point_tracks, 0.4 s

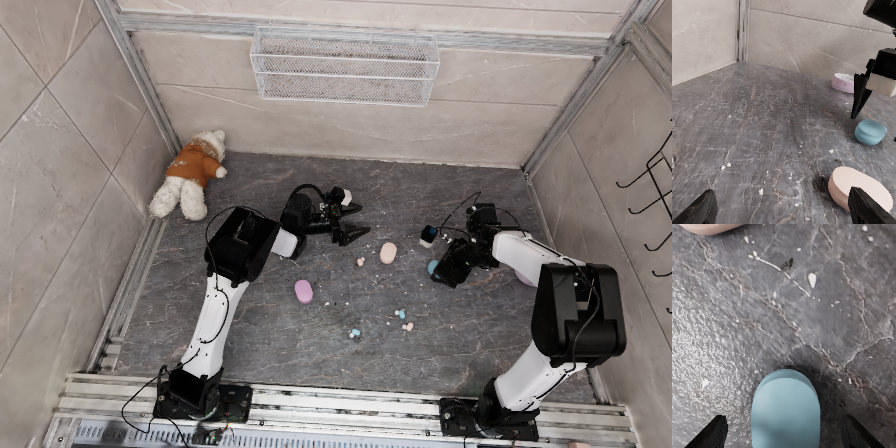R 281 117 934, -30 35 89, 60 -65 46, 70. L 69 -13 969, 98 -10 17, 18 73 -66, 79. Camera 869, 3 -55 -83
0: (470.7, 255.9, 0.827)
1: (433.8, 280.4, 0.913)
2: (449.6, 256.3, 0.954)
10: (317.8, 223.5, 0.949)
11: (365.2, 232.7, 0.937)
12: (356.9, 206.7, 1.001)

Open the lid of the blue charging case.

0: (470.6, 255.6, 0.827)
1: (436.9, 275.2, 0.921)
2: (446.7, 260.4, 0.947)
10: (317.8, 223.5, 0.949)
11: (365.3, 232.8, 0.936)
12: (356.8, 206.5, 1.002)
